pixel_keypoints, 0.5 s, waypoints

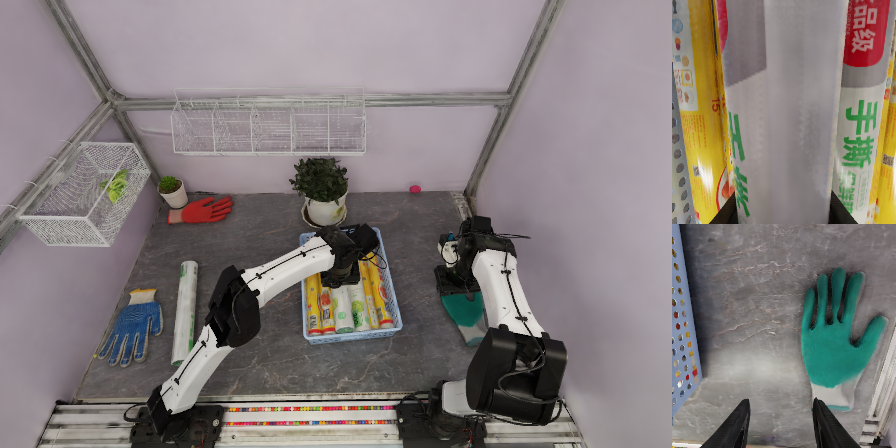R 289 164 820, -3 47 88, 99 -9 8, 46. L 8 156 901, -2 42 91, 99 -8 6, 48. Camera 879, 0 -63 -77

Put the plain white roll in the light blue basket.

R629571500600596500622593500 L503564515505584509497586512
